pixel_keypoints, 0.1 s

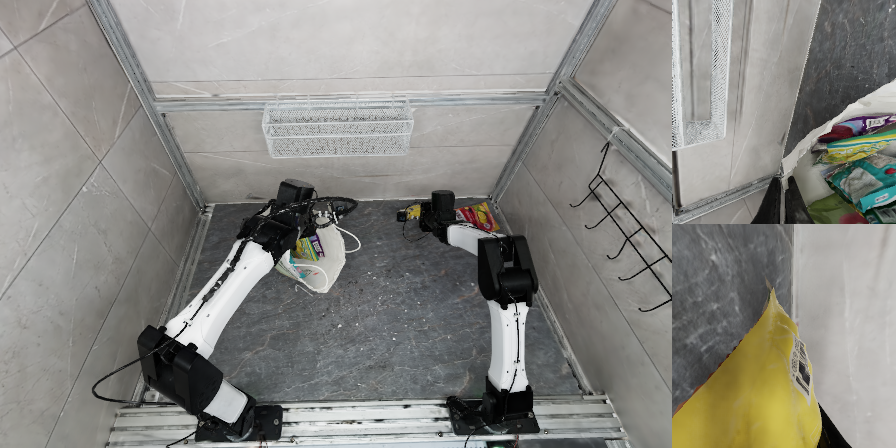R 317 -45 1105, -2 -27 96, -1 -96 -27, 40. L -83 -38 785, 7 -26 96, 24 94 24, 3. Camera 903, -1 -64 -77

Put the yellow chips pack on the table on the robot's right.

R599496518588492514589473517 L458496500469482499466473501
